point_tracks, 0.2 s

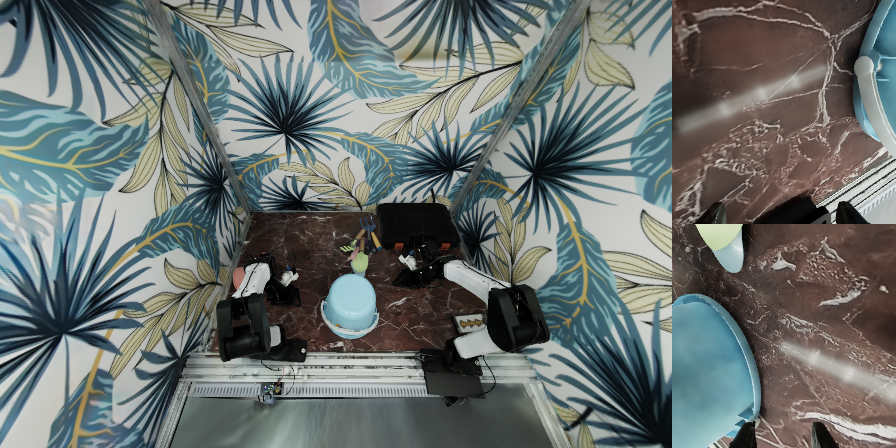R 252 244 873, -61 46 64, 79 29 54, 31. L -166 309 831, 43 68 59, 88 -16 -46, 60. Camera 914, 0 -64 -77
0: (423.6, 275.0, 0.796)
1: (393.9, 283.3, 0.860)
2: (401.9, 285.1, 0.887)
10: (274.5, 288.1, 0.760)
11: (301.3, 304.0, 0.813)
12: (285.2, 303.7, 0.849)

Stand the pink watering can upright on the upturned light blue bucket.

0: (424.4, 270.6, 0.787)
1: (393.0, 276.6, 0.851)
2: (400.6, 278.1, 0.882)
10: (277.6, 277.7, 0.766)
11: (297.8, 296.4, 0.833)
12: (280.0, 293.5, 0.858)
